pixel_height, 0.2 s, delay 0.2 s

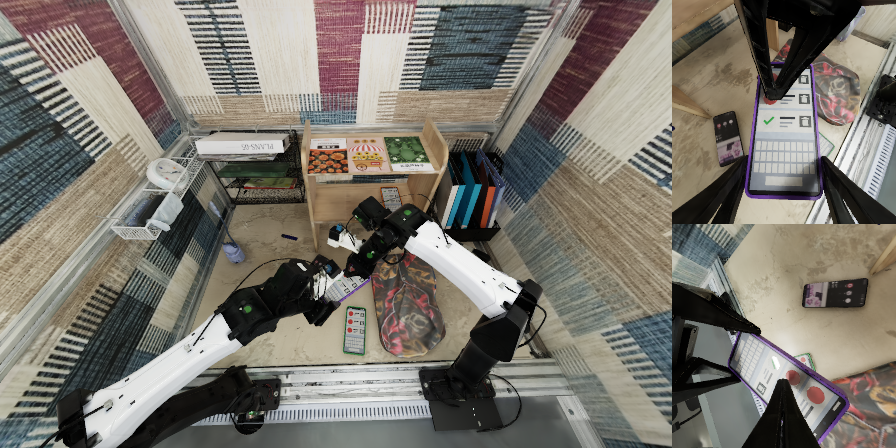R 28 562 278, -53 83 -13, 41 39 82, 0. L -28 583 225, 56 72 40, 59 -1 -81, 70. Camera 799, -1 78 63, 100 1 0

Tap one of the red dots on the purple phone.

R346273218502503501500 L328295214500500500485
